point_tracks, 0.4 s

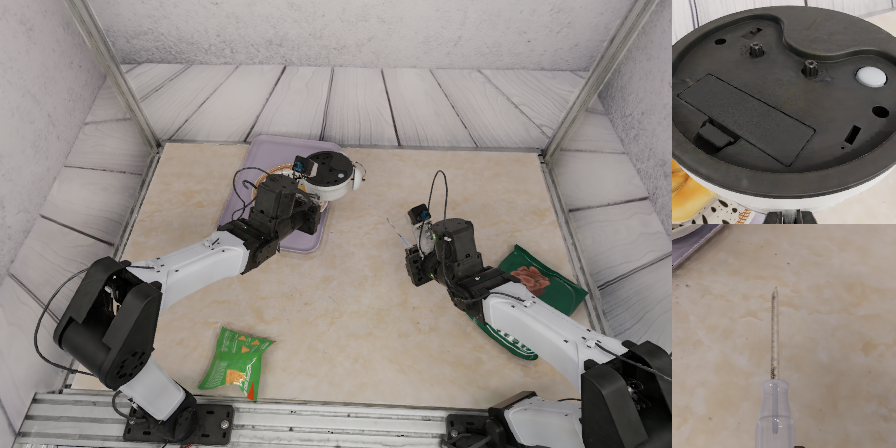R 165 58 852, -29 -20 94, 91 -36 20, 17. L -49 -53 868, 40 -37 84, 90 33 -29, 6. Camera 867, 0 -55 -83
0: (443.6, 267.9, 0.740)
1: (405.6, 254.3, 0.849)
2: (420.7, 247.8, 0.856)
10: (285.0, 219.4, 0.768)
11: (318.5, 201.5, 0.865)
12: (308.0, 197.8, 0.872)

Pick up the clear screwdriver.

0: (475.2, 260.4, 0.741)
1: (428.1, 241.8, 0.838)
2: (435.0, 236.3, 0.843)
10: (310.8, 236.4, 0.771)
11: (334.7, 217.7, 0.876)
12: (326.1, 215.6, 0.880)
